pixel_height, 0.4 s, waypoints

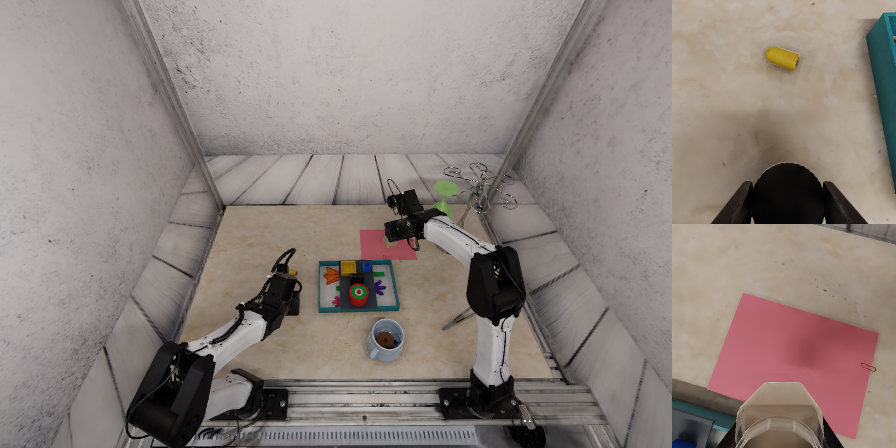R 200 758 644, -16 83 54, 96 0 29, 40. L -156 829 428, 1 77 63, 100 -1 0, 43. Camera 886, 0 74 67, 100 0 0

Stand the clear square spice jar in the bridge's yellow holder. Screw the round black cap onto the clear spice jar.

R381232175501513500460 L287298065498499502457
